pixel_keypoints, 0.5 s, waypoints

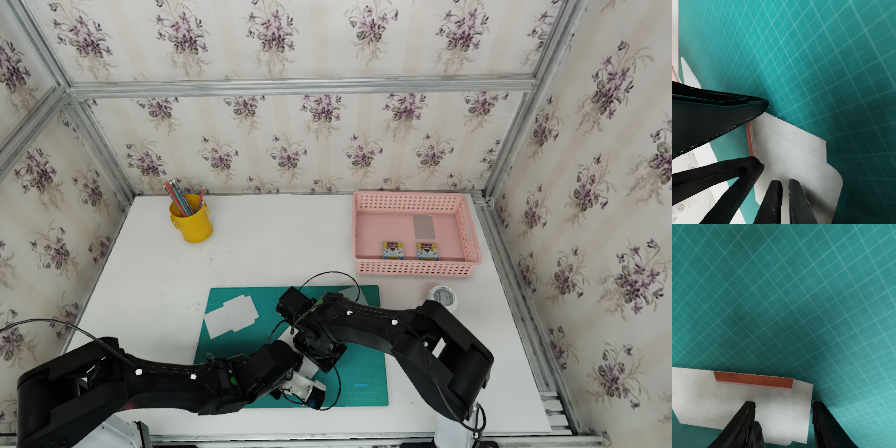R -43 303 868, -9 58 81, 78 55 -30, 39. L -87 311 866, 42 5 91, -43 89 15, 3. Camera 881, 0 -64 -76

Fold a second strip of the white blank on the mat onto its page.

R478657487467674487481693493 L432726501460707501463698502
